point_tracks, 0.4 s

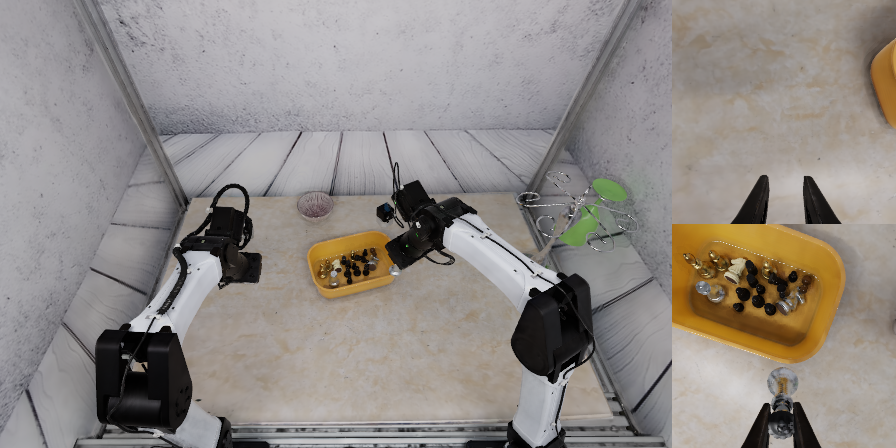R 151 81 882, -18 39 90, 83 -43 35, 18. L -214 118 885, 4 28 96, 100 5 -5, 24. Camera 887, -1 -66 -76
0: (417.6, 240.3, 0.774)
1: (392.4, 261.2, 0.876)
2: (404.6, 253.8, 0.889)
10: (232.2, 263.9, 0.770)
11: (256.3, 273.1, 0.884)
12: (238.6, 272.1, 0.887)

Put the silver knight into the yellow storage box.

0: (401.9, 229.8, 0.844)
1: (383.4, 249.9, 0.948)
2: (389.3, 246.4, 0.955)
10: (232.1, 263.9, 0.770)
11: (256.4, 273.1, 0.884)
12: (238.5, 272.0, 0.887)
